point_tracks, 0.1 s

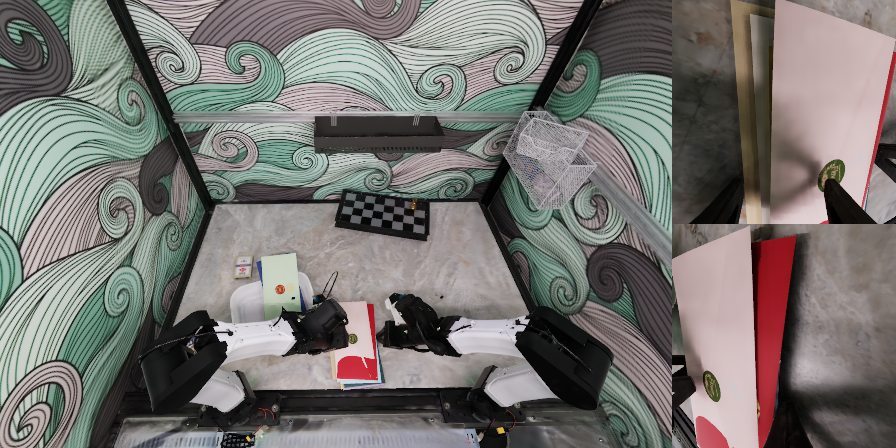R 126 330 877, -59 35 73, 80 31 51, 0. L 1 330 859, 39 38 84, 90 -34 -26, 59. Camera 890, 0 -66 -75
0: (411.2, 333.9, 0.790)
1: (376.8, 336.9, 0.872)
2: (381.8, 337.7, 0.882)
10: (318.2, 336.7, 0.759)
11: (349.2, 336.1, 0.849)
12: (324.1, 342.7, 0.870)

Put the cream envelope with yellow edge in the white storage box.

0: (412.5, 335.8, 0.792)
1: (379.5, 339.7, 0.876)
2: (384.7, 340.6, 0.886)
10: (322.8, 337.1, 0.759)
11: (353.2, 336.6, 0.850)
12: (327.7, 343.4, 0.871)
